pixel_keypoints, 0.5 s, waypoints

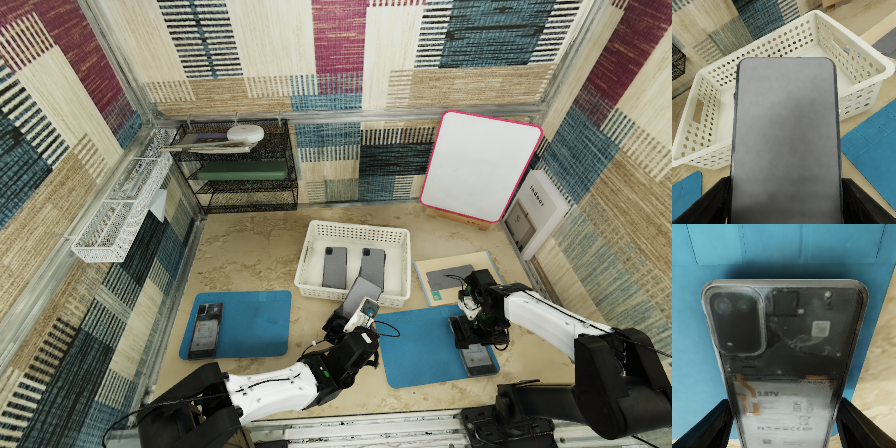R 366 318 835, 2 67 74, 99 -11 6, 76. L 45 235 787, 19 -36 91, 87 49 1, 76. Camera 879, -2 -65 -76

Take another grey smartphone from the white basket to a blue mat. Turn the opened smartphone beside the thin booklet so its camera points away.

R650646498621677500649671499 L511689499532649499504626500
